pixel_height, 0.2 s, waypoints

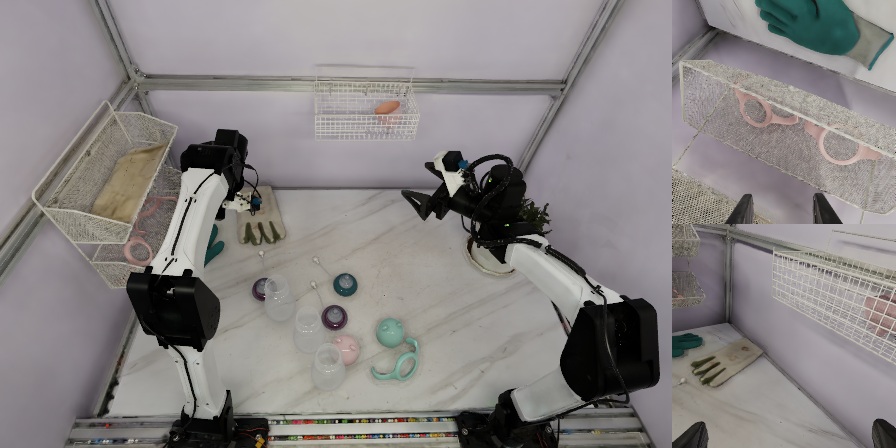R 200 542 593, -75 10 66, 63 -19 75, 92. L -299 589 550, -60 74 32, 4 43 -90, 31. Camera 870, 2 76 65, 100 -2 0

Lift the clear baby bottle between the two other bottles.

R420194311506492496501 L206214267496495494538
